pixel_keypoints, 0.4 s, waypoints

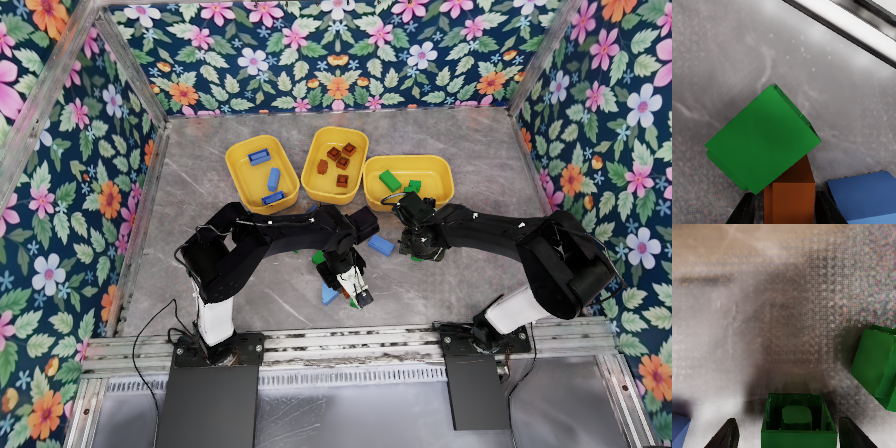R 214 65 955, 5 23 97, 98 19 -10, 56. L 24 152 906, 15 65 74, -86 46 -22, 34. Camera 896, -1 -48 -88

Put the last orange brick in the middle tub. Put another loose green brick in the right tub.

R590524500575535498588539502 L503549500506594504513588496
